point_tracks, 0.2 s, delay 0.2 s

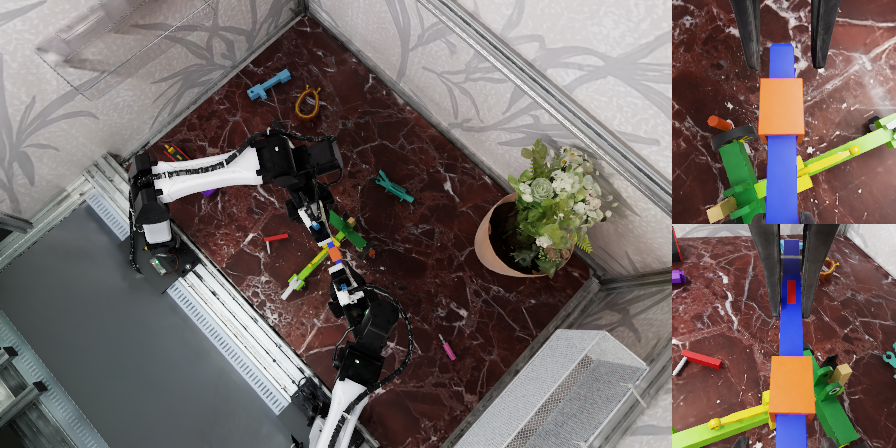R 11 103 979, -34 -75 57, 90 -43 -2, 31. L -29 10 986, 35 70 63, -91 42 4, 14. Camera 1166, 0 -21 -98
0: (360.8, 317.1, 0.910)
1: (330.3, 275.2, 0.979)
2: (351.2, 265.3, 0.978)
10: (301.8, 188.3, 0.911)
11: (316.3, 231.5, 0.987)
12: (330.0, 225.2, 0.985)

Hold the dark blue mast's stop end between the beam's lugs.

0: (361.4, 317.1, 0.909)
1: (331.9, 274.6, 0.979)
2: (352.4, 265.2, 0.977)
10: (301.8, 188.3, 0.911)
11: (319.1, 230.2, 0.986)
12: (327.2, 226.5, 0.986)
